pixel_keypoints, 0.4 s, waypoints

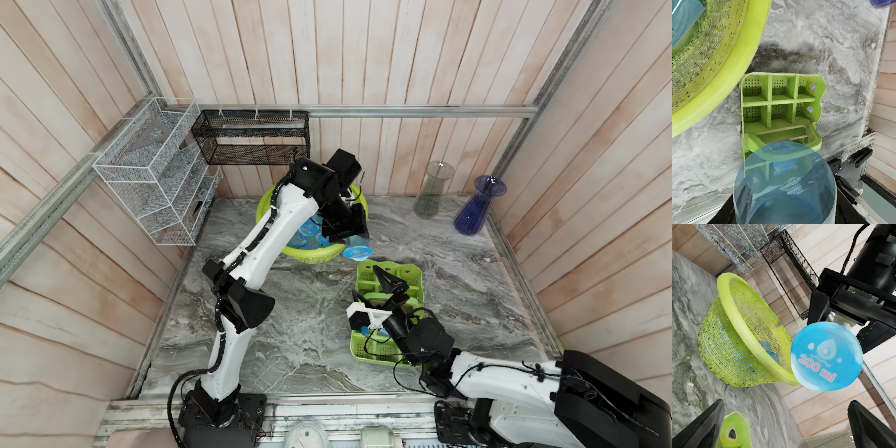R 73 140 639, -54 -69 49, 50 -73 -47, 88. L 53 35 673, 46 53 71, 89 -26 -38, 47. Camera 799, 0 -64 -77

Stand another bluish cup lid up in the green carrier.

R566651473519593445558557445 L503484473529519494521525466
